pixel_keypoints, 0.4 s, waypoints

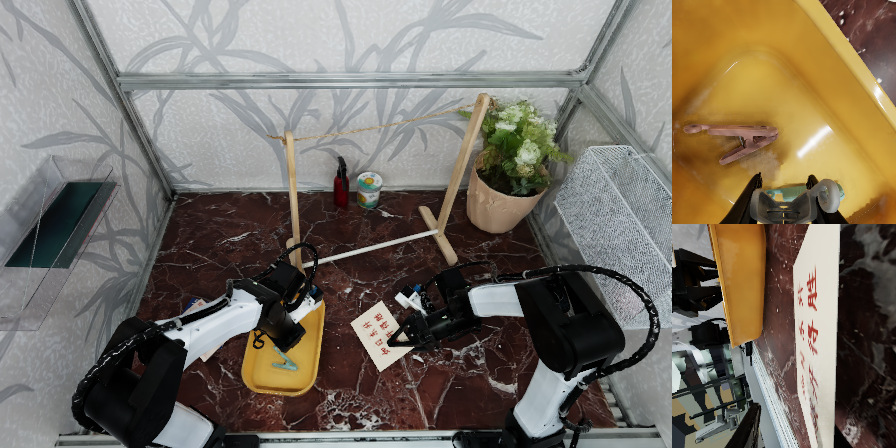R 137 275 860, -86 46 21, 44 49 75, 39. L -107 259 874, 15 52 84, 69 55 -47, 34. Camera 886, 0 -64 -77

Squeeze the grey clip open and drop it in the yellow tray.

R608647500555673497564684503 L439643500465683495445651505
